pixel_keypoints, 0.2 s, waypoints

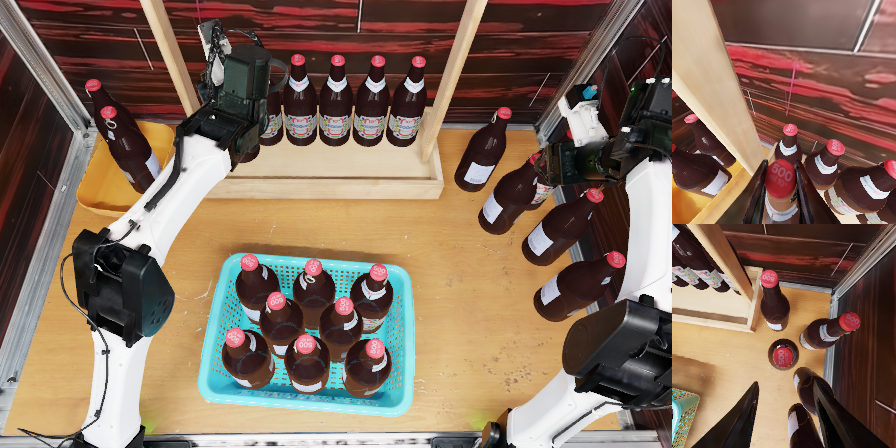R 377 -105 758, -13 -10 99, 98 -14 11, 57. L -210 -273 791, -44 -63 64, 89 -39 22, 29. Camera 867, 3 -48 -88

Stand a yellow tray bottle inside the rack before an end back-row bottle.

R769404500699413500738405500 L400317489381268482370274489
